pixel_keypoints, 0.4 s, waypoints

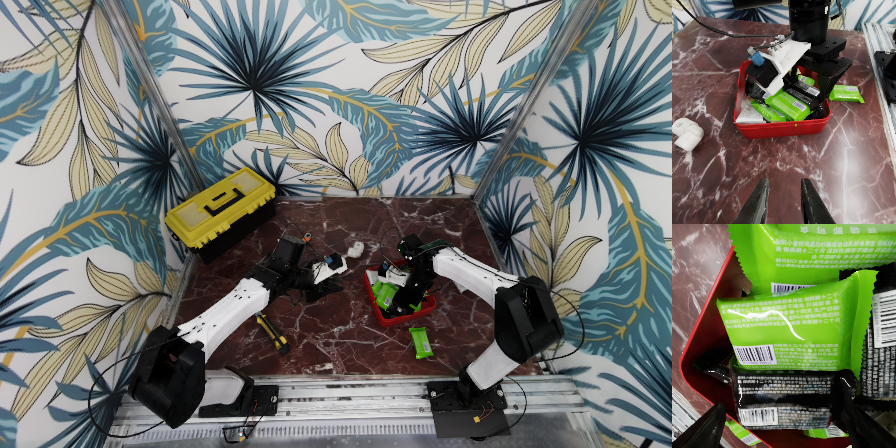R 208 241 872, -19 71 68, 55 -49 67, 84. L 5 168 790, 82 24 53, 18 76 -62, 22. Camera 895, 2 -62 -78

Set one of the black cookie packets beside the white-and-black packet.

R580584511561634515573603506 L464581500503602497500578503
